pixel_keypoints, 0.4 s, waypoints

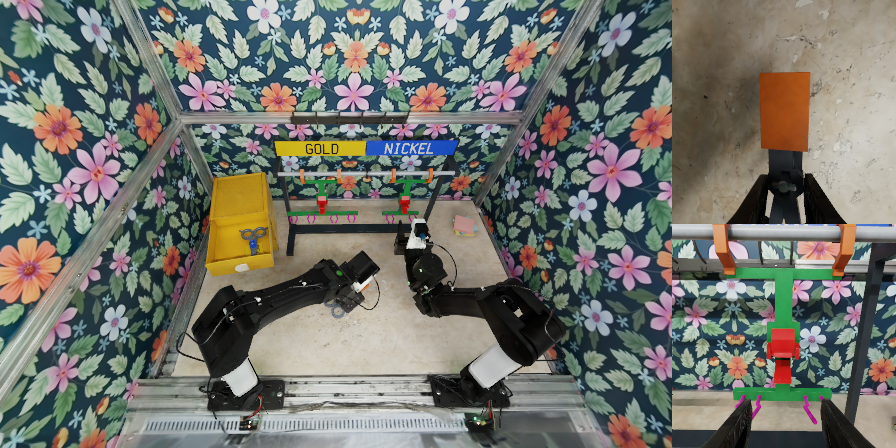R 223 0 838, -2 -86 50, 100 -2 0, 49. L 37 214 830, 15 35 92, 59 71 -37, 24. Camera 886, 0 -63 -77

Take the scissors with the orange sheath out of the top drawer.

R578555500559500500584500500 L516611546525624541519611536
